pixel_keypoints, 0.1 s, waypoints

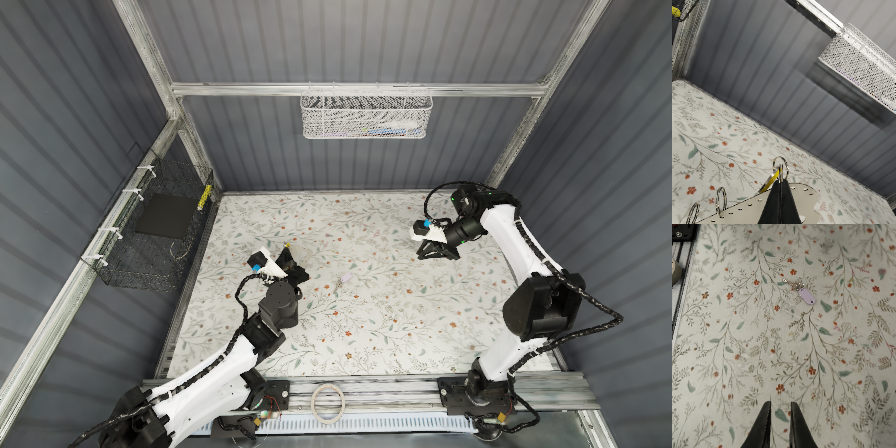R 242 86 803, -64 52 56, -5 -76 65, 13. L -133 75 755, -10 -77 63, 84 -41 -36, 2. Camera 900, 0 -61 -79

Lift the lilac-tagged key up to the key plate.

R612511515580554516576536520 L443606512449545519445547516
